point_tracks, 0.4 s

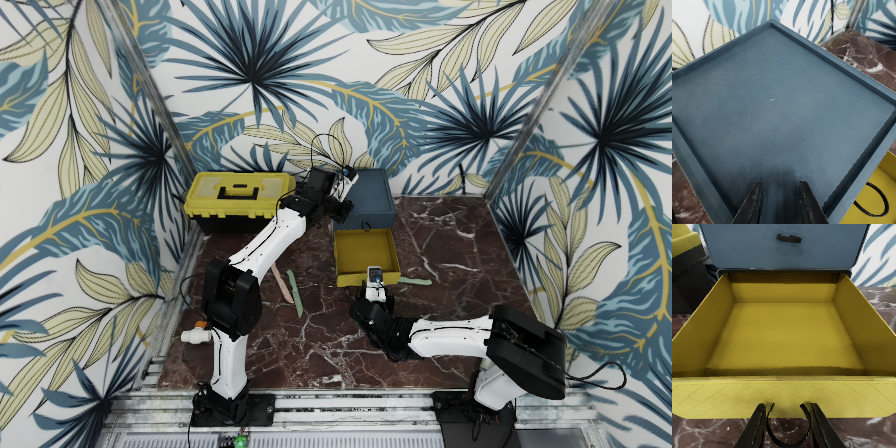R 96 172 860, -5 -51 86, 100 -4 4, 30. L 32 -59 896, 51 -9 86, 76 52 -39, 26. Camera 902, 1 -62 -78
0: (376.7, 316.6, 0.758)
1: (361.0, 284.4, 0.859)
2: (378.3, 283.6, 0.861)
10: (325.1, 206.0, 0.793)
11: (352.8, 208.1, 0.887)
12: (340.9, 200.5, 0.905)

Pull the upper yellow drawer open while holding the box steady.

0: (378.3, 320.7, 0.750)
1: (363.5, 288.0, 0.852)
2: (378.0, 287.2, 0.854)
10: (327.6, 199.1, 0.785)
11: (354.5, 204.5, 0.880)
12: (342.2, 197.0, 0.899)
